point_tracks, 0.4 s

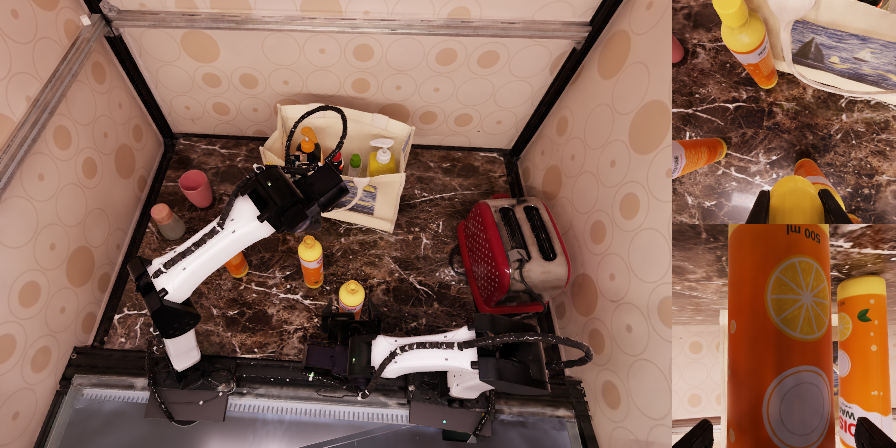R 33 183 875, -1 -54 84, -100 -1 -1, 85. L -88 -21 810, -10 -4 99, 99 -3 10, 30. Camera 977, 0 -50 -87
0: (352.7, 345.4, 0.774)
1: (373.1, 303.4, 0.876)
2: (327.6, 303.1, 0.874)
10: (294.3, 214.9, 0.691)
11: (306.6, 213.9, 0.813)
12: (283.2, 214.6, 0.808)

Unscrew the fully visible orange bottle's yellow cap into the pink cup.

0: (358.1, 367.3, 0.730)
1: (380.7, 321.5, 0.831)
2: (332.7, 319.2, 0.831)
10: (256.5, 176.1, 0.771)
11: (260.5, 190.7, 0.889)
12: (251.8, 191.5, 0.885)
